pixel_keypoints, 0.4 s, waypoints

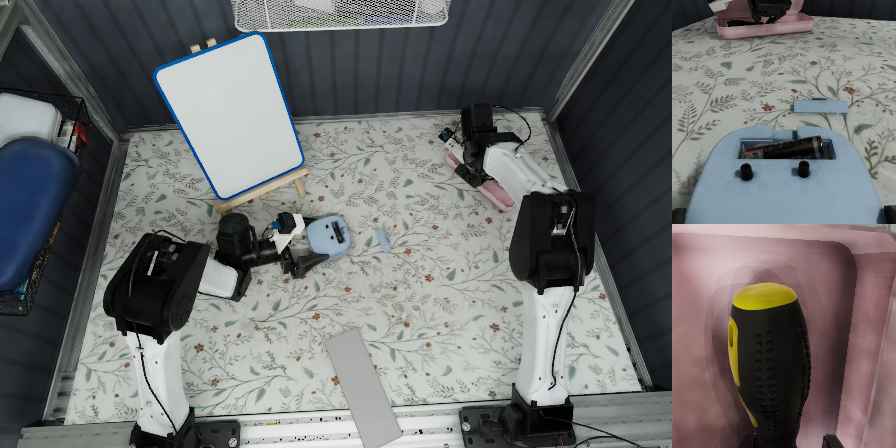R 357 -136 972, 39 1 92, 63 -73 -26, 28. L -44 34 879, 93 -21 29, 33 84 -44, 87. Camera 836, -2 -45 -89

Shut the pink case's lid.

R641396414635426426655395421 L427545500488555502474500499
